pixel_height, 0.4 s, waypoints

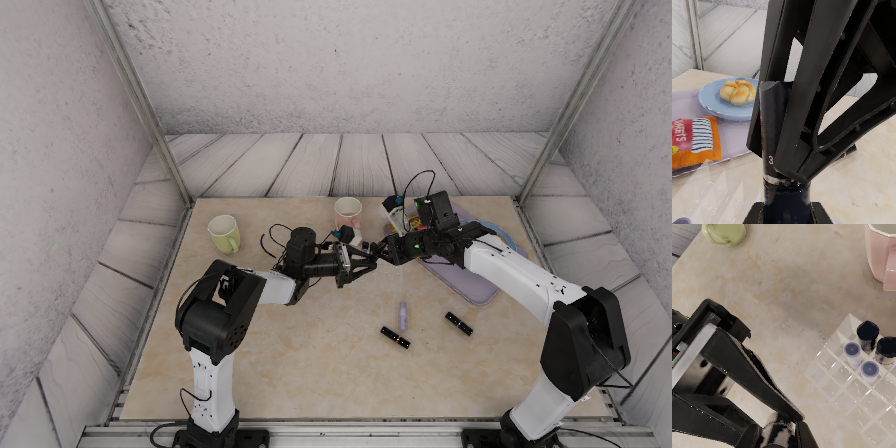R 102 682 512, -67 66 34, 70 40 60, 19. L 82 723 504, 98 12 15, 17 -13 -98, 19. Camera 887, 0 75 66, 100 0 0

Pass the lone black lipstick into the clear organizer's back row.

R380252201498500499481 L370262164500499500481
